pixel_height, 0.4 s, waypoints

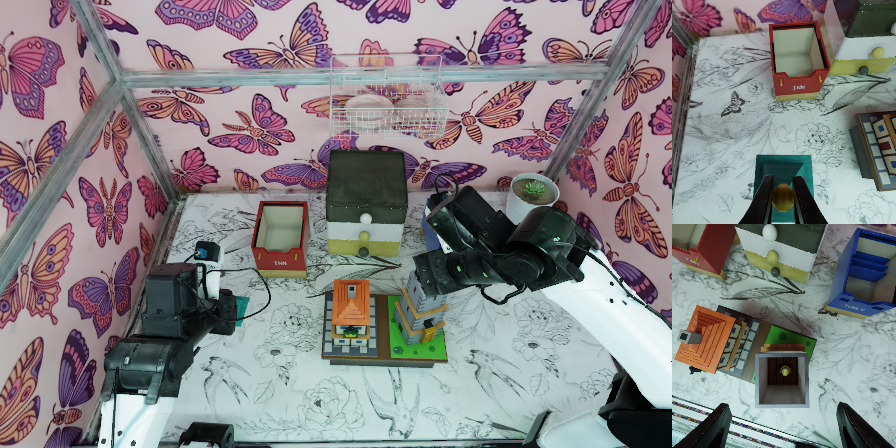R 171 567 365, -15 86 48, 95 0 31, 75. L -214 632 354, 9 66 74, 99 1 -12, 13. Camera 906, -1 77 64, 100 1 0

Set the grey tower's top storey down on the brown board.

R431271312500500500499 L223295274499500500493
